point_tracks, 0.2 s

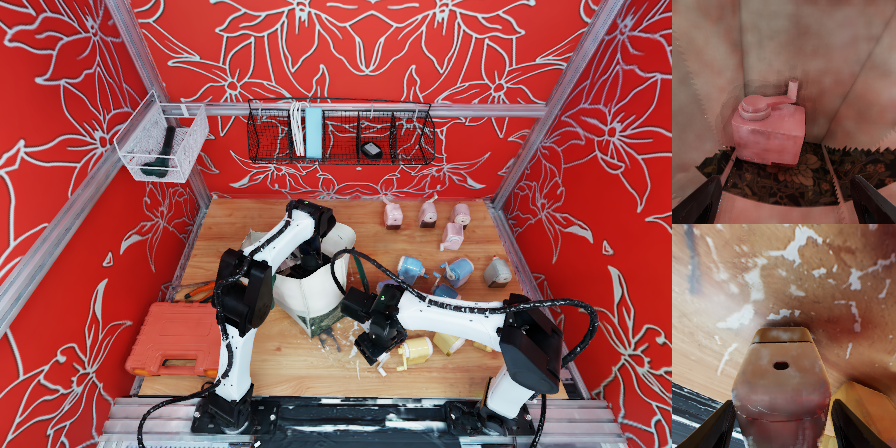R 110 323 801, 1 66 75, 81 -44 38, 68. L -58 178 857, 6 85 53, 70 -41 58, 91. Camera 880, 0 -65 -76
0: (383.2, 329.9, 0.711)
1: (365.3, 359.1, 0.784)
2: (391.2, 338.8, 0.818)
10: (310.4, 253.7, 0.794)
11: (329.4, 277.9, 0.889)
12: (299.7, 299.2, 0.825)

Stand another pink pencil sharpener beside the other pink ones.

0: (381.8, 329.8, 0.713)
1: (363.5, 358.8, 0.787)
2: (389.9, 338.2, 0.821)
10: (310.0, 253.8, 0.794)
11: (328.8, 278.1, 0.890)
12: (299.1, 299.4, 0.825)
